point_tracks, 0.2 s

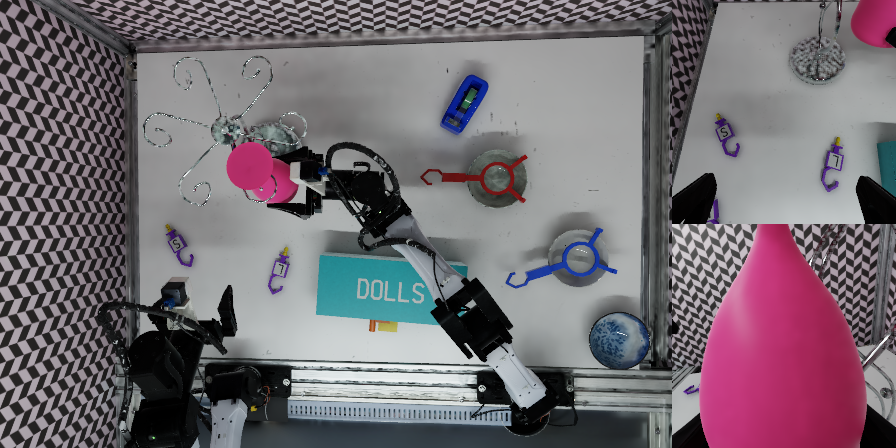R -113 -77 902, -100 -3 1, 3 -99 13, 80. L -244 125 884, 6 -72 69, 100 -1 -10, 93. Camera 1071, -10 2 -99
0: (339.8, 185.0, 0.900)
1: (274.0, 209.4, 0.895)
2: (276.7, 156.8, 0.908)
10: (184.0, 351.6, 0.801)
11: (232.6, 292.6, 0.878)
12: (172.4, 292.2, 0.889)

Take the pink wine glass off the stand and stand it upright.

0: (342.9, 180.7, 0.883)
1: (275.9, 204.5, 0.878)
2: (278.6, 152.8, 0.890)
10: (183.9, 351.6, 0.801)
11: (232.7, 292.6, 0.878)
12: (172.5, 292.1, 0.889)
